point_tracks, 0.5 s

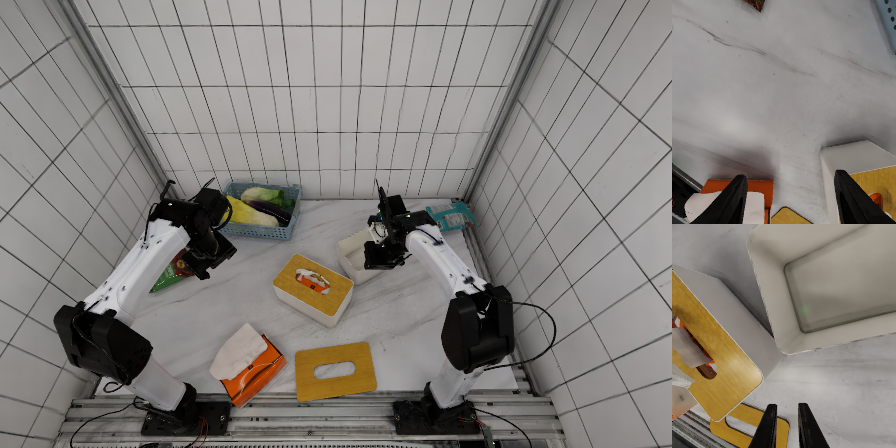R 96 115 860, -36 47 81, 92 4 39, 17. L -311 108 803, -9 50 86, 64 -63 44, 58. Camera 885, 0 -65 -76
0: (392.0, 247.8, 0.764)
1: (364.4, 265.4, 0.853)
2: (376.0, 265.3, 0.867)
10: (203.7, 245.2, 0.699)
11: (228.3, 255.3, 0.820)
12: (203.9, 276.1, 0.785)

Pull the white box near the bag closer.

0: (388.4, 227.5, 0.793)
1: (375.6, 244.9, 0.902)
2: (390.7, 254.7, 0.884)
10: (165.9, 252.7, 0.711)
11: (192.7, 260.2, 0.834)
12: (163.0, 276.9, 0.799)
